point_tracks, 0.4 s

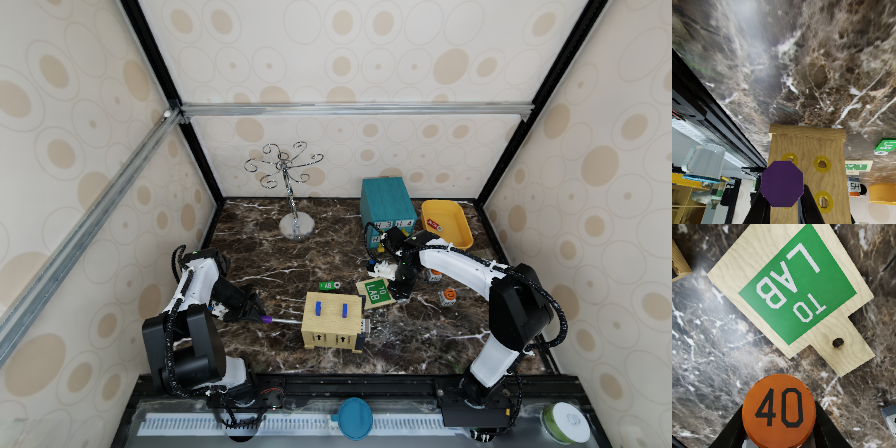R 193 210 865, -4 65 76, 46 -66 59, 38. L -213 260 779, 52 65 55, 10 -69 72, 17. Camera 883, 1 -65 -76
0: (406.9, 271.4, 0.774)
1: (394.9, 299.2, 0.848)
2: (400.9, 284.1, 0.882)
10: (228.4, 295.0, 0.713)
11: (261.9, 310.6, 0.792)
12: (258.0, 323.0, 0.766)

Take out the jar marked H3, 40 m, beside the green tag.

0: (405.4, 260.7, 0.774)
1: (378.6, 278.9, 0.856)
2: (384.8, 266.0, 0.887)
10: (228.4, 295.0, 0.713)
11: (261.0, 313.4, 0.786)
12: (258.9, 320.0, 0.772)
